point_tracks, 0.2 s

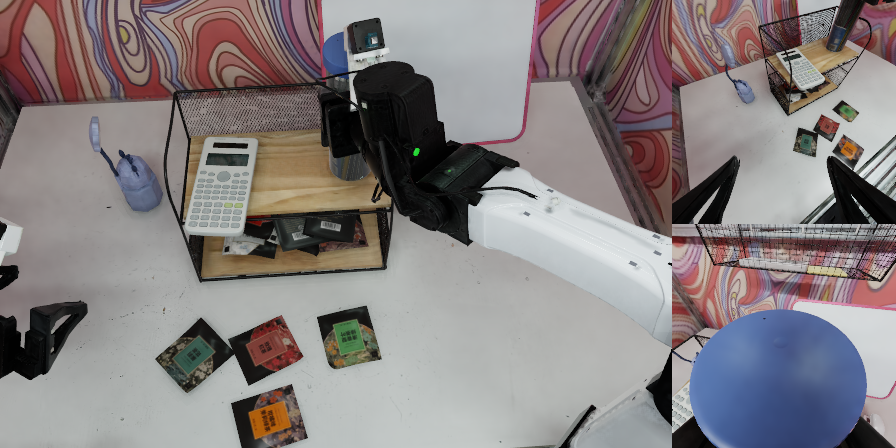R 19 -163 703, -27 -61 75, 96 -24 15, 61. L -313 73 605, 37 -27 89, 89 37 -26, 89. Camera 790, -1 -57 -82
0: (383.6, 139.7, 0.613)
1: (319.5, 98.2, 0.697)
2: (382.4, 84.4, 0.709)
10: (-73.4, 345.4, 0.499)
11: (80.4, 314.4, 0.592)
12: (2.5, 272.8, 0.619)

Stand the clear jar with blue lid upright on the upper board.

0: (383.5, 139.6, 0.613)
1: (310.0, 100.2, 0.695)
2: (391.4, 82.4, 0.710)
10: (-73.4, 345.4, 0.499)
11: (80.1, 314.3, 0.592)
12: (2.8, 273.0, 0.619)
